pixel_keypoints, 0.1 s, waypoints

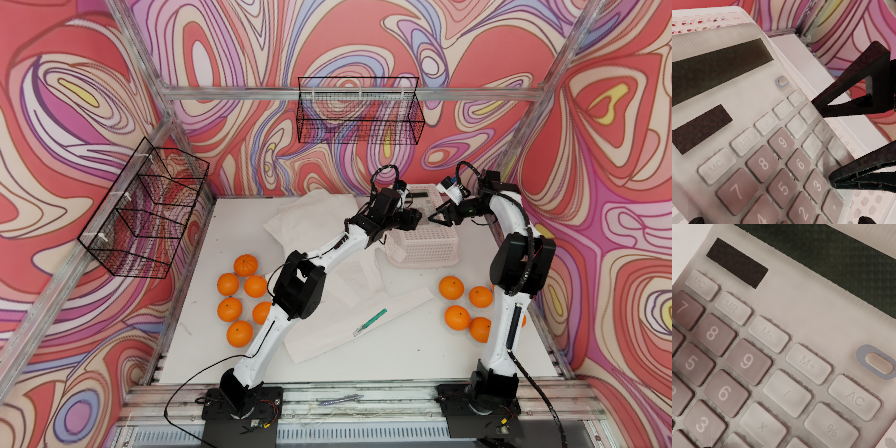R 339 -33 983, -71 15 69, 58 -43 69, 63. L 243 -32 944, 72 -16 68, 70 18 -69, 63. Camera 881, 0 -63 -77

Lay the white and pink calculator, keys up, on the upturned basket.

R629480511588496489596482505 L555500511591498496568490509
